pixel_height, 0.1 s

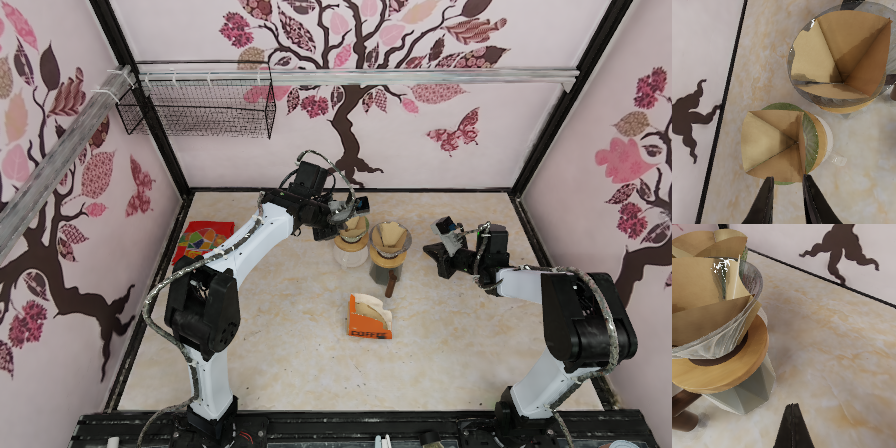R 246 771 566, -64 45 63, 70 0 71, 0. L 14 678 583, 52 73 44, 16 42 -89, 19. Camera 885, 0 76 65, 100 0 0

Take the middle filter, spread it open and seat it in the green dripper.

R439254121500496502500 L325226215499504501507
